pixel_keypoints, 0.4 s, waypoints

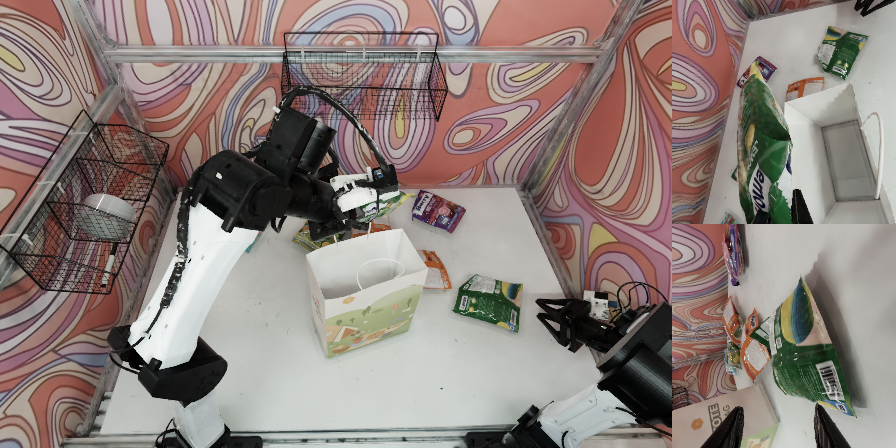R 472 197 866, -51 -25 82, 27 86 43, 40. L 33 -22 612, 59 11 80, 17 95 -26, 10. Camera 880, 0 -64 -77

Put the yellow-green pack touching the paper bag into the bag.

R761666500704615502705641498 L490459527536490523534469519
